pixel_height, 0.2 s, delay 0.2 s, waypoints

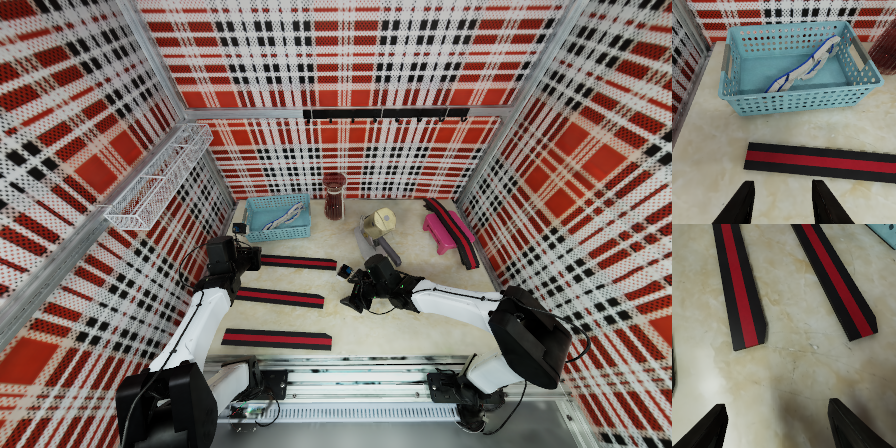R 36 719 298, -68 70 23, 36 4 93, 71. L -287 631 407, 0 59 81, 100 -1 0, 40. Camera 798, 0 77 64, 100 0 0

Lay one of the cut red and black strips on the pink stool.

R337293081504485505501 L253250167500499501501
